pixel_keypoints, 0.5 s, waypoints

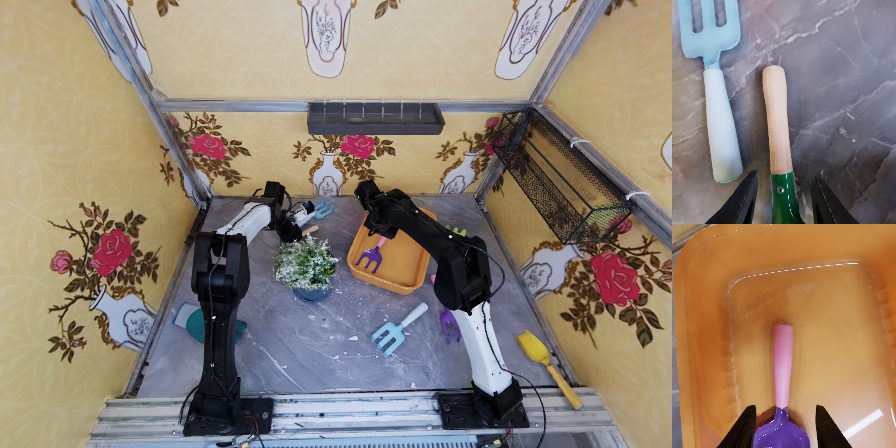R 164 16 894, 25 23 94, 86 39 -32, 41. L -141 35 944, 33 33 88, 56 68 -47, 36. Camera 796, 0 -64 -77

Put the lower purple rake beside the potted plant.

R545494500539501502558514498 L441487466464515469454494474
